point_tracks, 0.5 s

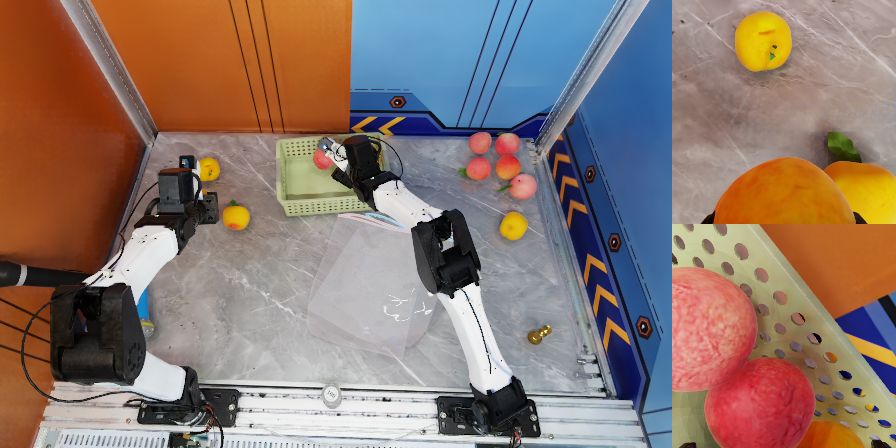R 39 -180 1107, -17 -44 88, 58 -77 -27, 76. L -316 -52 964, -9 -26 96, 100 -4 8, 55. Camera 933, -1 -51 -86
0: (360.3, 171.9, 1.001)
1: (340.1, 171.6, 1.120)
2: (361.3, 142.6, 1.094)
10: (187.7, 214.0, 0.849)
11: (217.3, 201.4, 0.967)
12: (184.6, 202.5, 0.961)

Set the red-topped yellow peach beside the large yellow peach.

0: (359.0, 174.5, 1.006)
1: (338.7, 174.6, 1.125)
2: (359.7, 145.2, 1.099)
10: (180.5, 227.7, 0.872)
11: (211.5, 218.0, 0.991)
12: (182.0, 220.2, 0.989)
